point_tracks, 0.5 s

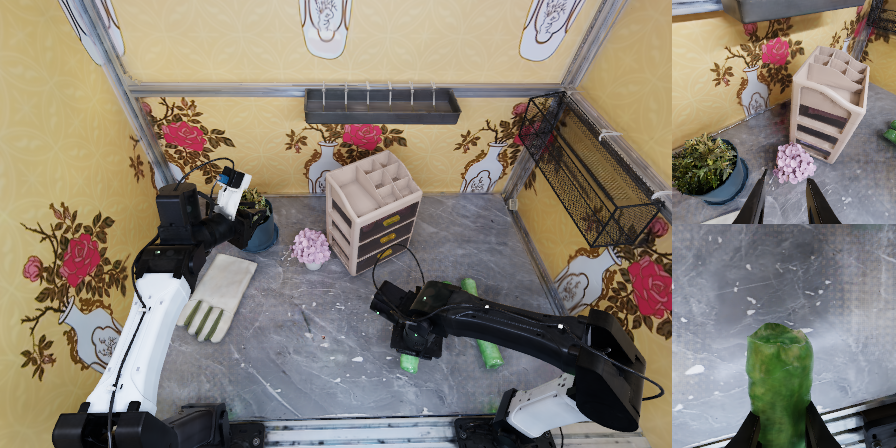R 172 279 797, 6 55 83, 97 16 -18, 26. L -167 -29 738, 52 -36 78, 83 43 -36, 30. Camera 885, 1 -65 -76
0: (419.2, 331.9, 0.697)
1: (401.9, 345.3, 0.801)
2: (422.5, 349.9, 0.792)
10: (210.6, 231.7, 0.645)
11: (265.2, 215.3, 0.729)
12: (247.4, 205.6, 0.747)

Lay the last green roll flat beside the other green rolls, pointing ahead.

0: (483.2, 319.7, 0.721)
1: (460.2, 334.6, 0.823)
2: (468.7, 334.5, 0.823)
10: (210.6, 231.8, 0.645)
11: (265.3, 215.4, 0.729)
12: (247.3, 205.5, 0.747)
